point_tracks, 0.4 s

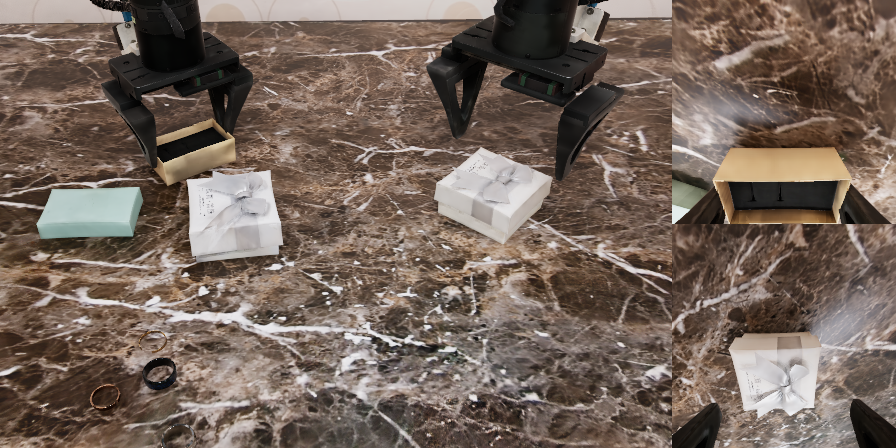R 147 -70 575, 0 77 63, 75 41 -51, 94. L -145 -83 668, 1 76 65, 81 -38 44, 75. Camera 397, -1 -76 -65
0: (537.4, 1.6, 0.499)
1: (453.8, 118.5, 0.604)
2: (574.3, 166.5, 0.546)
10: (167.8, 22.9, 0.591)
11: (231.3, 124.3, 0.689)
12: (142.8, 156.3, 0.647)

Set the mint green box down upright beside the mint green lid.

0: (537.7, 1.7, 0.499)
1: (453.8, 118.5, 0.604)
2: (574.9, 166.7, 0.546)
10: (166.0, 18.1, 0.588)
11: (237.9, 118.6, 0.690)
12: (130.8, 156.3, 0.639)
